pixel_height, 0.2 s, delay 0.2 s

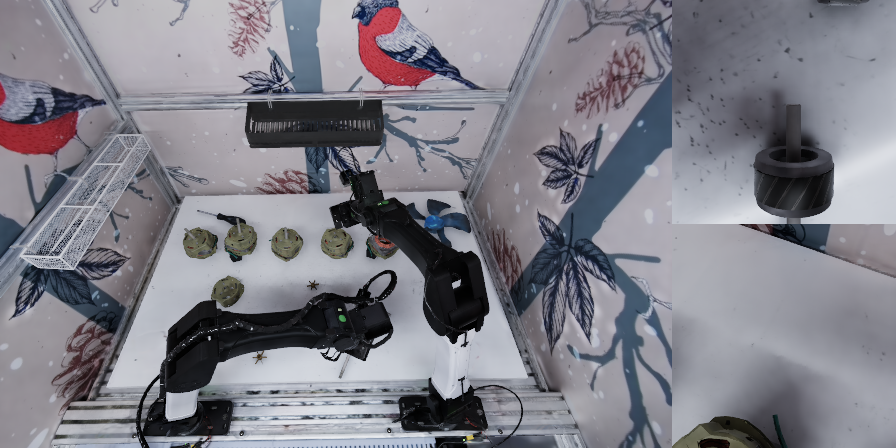R 30 683 621, -29 69 67, 91 -2 41, 93. L 29 793 279, 12 95 29, 91 1 -41, 65. Camera 880, -1 77 64, 100 1 0

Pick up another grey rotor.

R349210196500500500501 L352343048501500498501
